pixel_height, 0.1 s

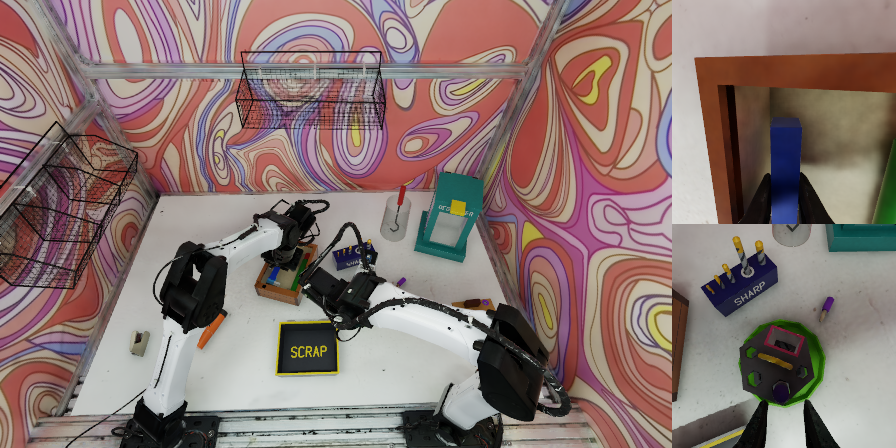R 66 730 383, 22 77 60, 94 -1 -33, 27. L -164 834 545, -24 93 27, 92 31 -26, 16. Camera 874, 0 77 64, 100 0 0

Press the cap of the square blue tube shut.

R363296144500500500501 L279265030498500501484
